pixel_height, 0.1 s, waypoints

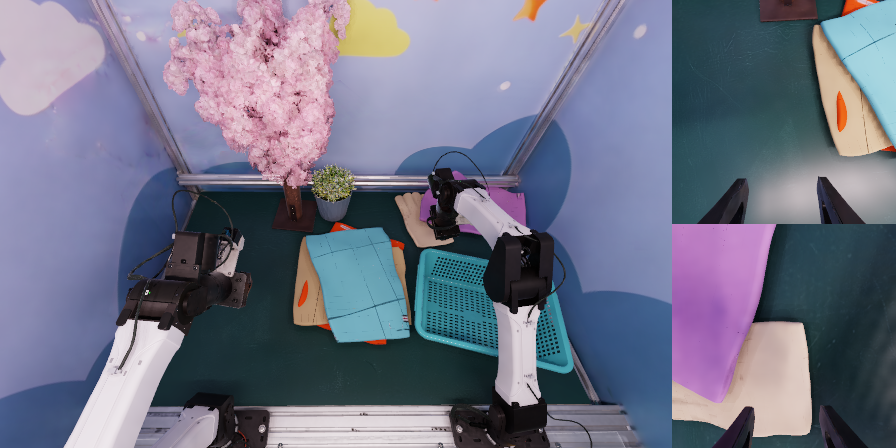R 347 717 562, 25 94 25, 6 25 -97, 49. L -211 580 304, 9 83 55, 99 0 -16, 51. Camera 793, 1 77 63, 100 -1 0

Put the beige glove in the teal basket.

R442234063499502495499 L237283212499499499501
